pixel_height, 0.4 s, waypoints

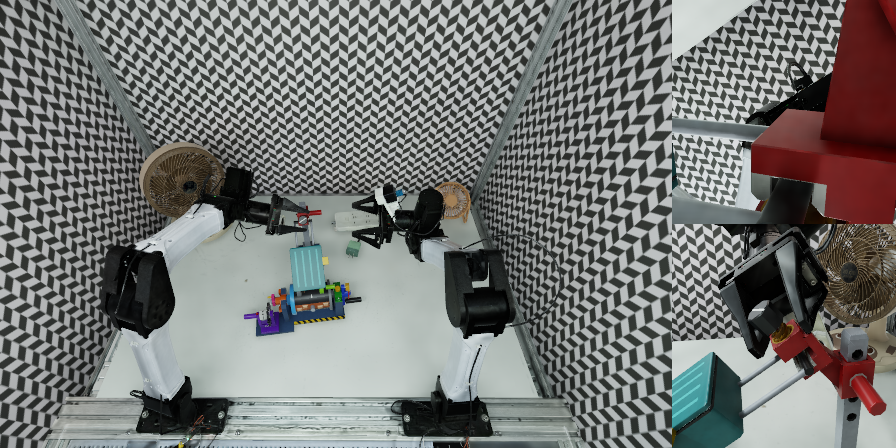R 48 616 522, -100 0 5, 5 0 100, 92. L -91 618 520, 96 29 1, 15 -52 84, 44. Camera 871, -1 77 64, 100 1 0

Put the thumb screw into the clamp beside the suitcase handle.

R357220255500500500501 L301219272509488526501
